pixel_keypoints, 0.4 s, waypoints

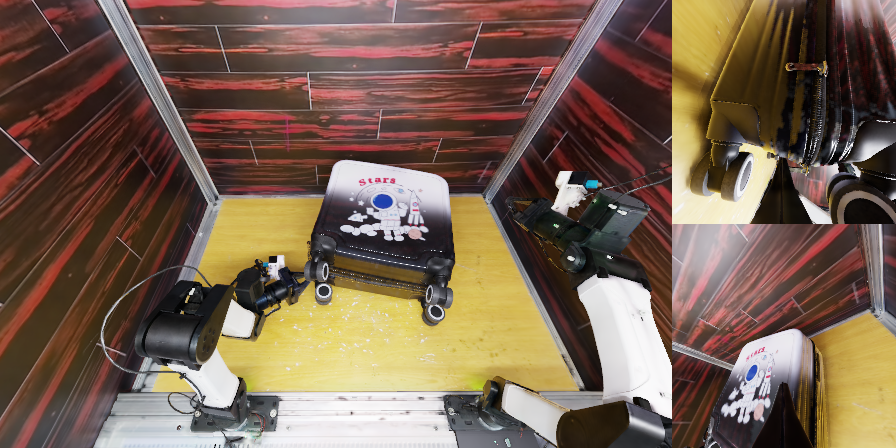R 412 -52 615, -25 -55 80, 78 38 50, 0. L -74 151 772, 82 -33 47, 10 -72 -68, 0. Camera 797, -1 -63 -78

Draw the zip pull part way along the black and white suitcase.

R722510500673464500677469500 L446616465476570482477576484
